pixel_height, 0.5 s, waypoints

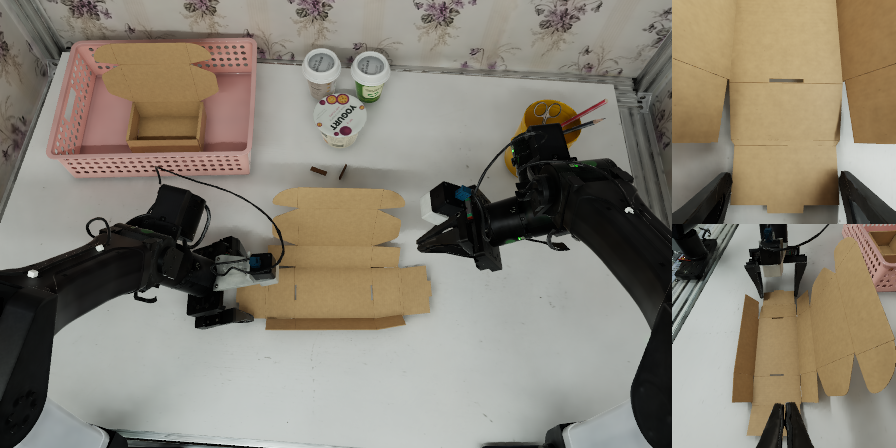R 127 694 310, -82 57 -2, -1 3 100, 0. L -139 824 286, 55 84 4, 3 3 -100, 76. Camera 842, 0 90 44, 100 0 0

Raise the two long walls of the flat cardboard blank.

R426241150501501501500 L245299018494503499495
